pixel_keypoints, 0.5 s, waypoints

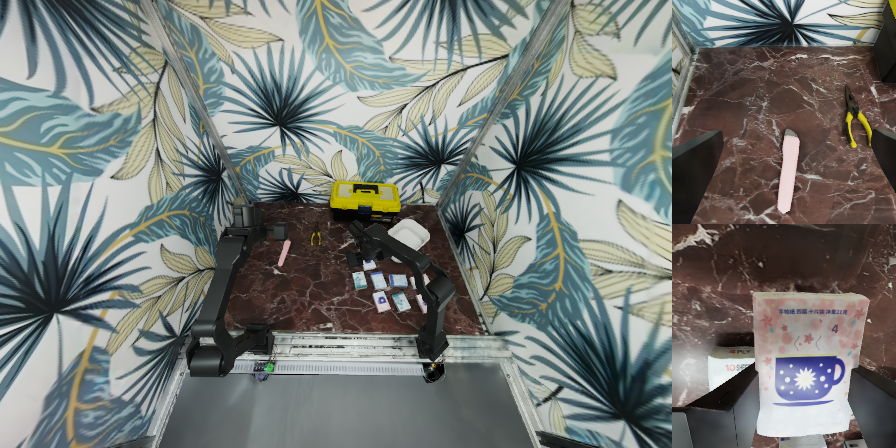R 141 167 882, 9 53 85, 97 -23 4, 43. L -259 12 755, 3 -21 98, 100 1 -2, 86. Camera 891, 1 -61 -79

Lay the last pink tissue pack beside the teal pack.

R525594415519609425531604424 L419517500446505500418504500
